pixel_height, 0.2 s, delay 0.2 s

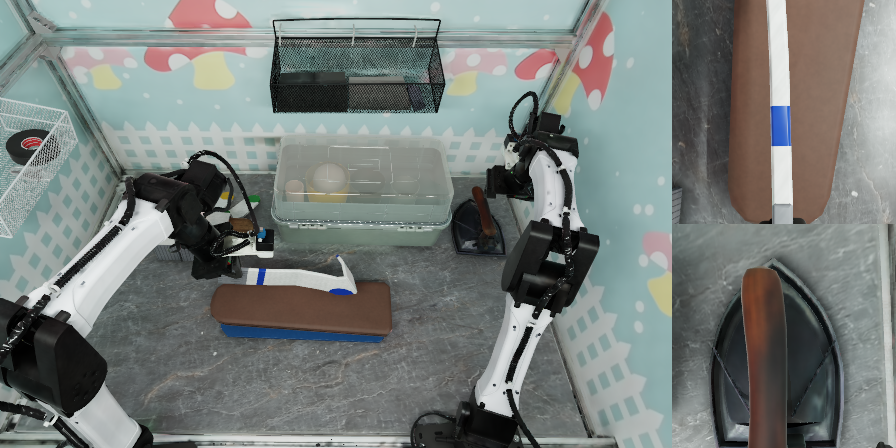R 406 705 636, 3 92 39, 100 0 -8, 67. L -183 675 399, 31 95 3, 7 1 -100, 6. Camera 871, 1 79 61, 100 -2 0

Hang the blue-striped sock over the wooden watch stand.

R501194166500500500499 L237265198498510495494
